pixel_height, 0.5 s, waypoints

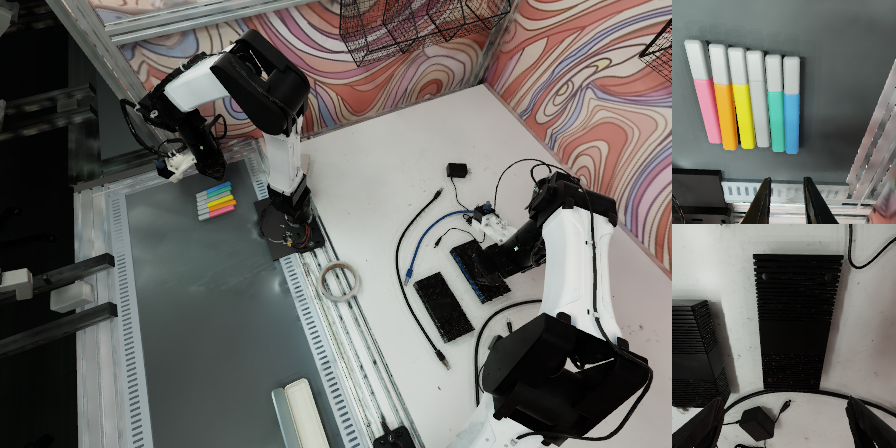R 334 620 223, -1 100 -3, 92 2 38, 89. L -307 646 494, 1 100 0, -45 1 89, 23. Camera 710, 0 88 47, 100 0 0

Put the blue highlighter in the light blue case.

R497270090499500501501 L232180012500498500499
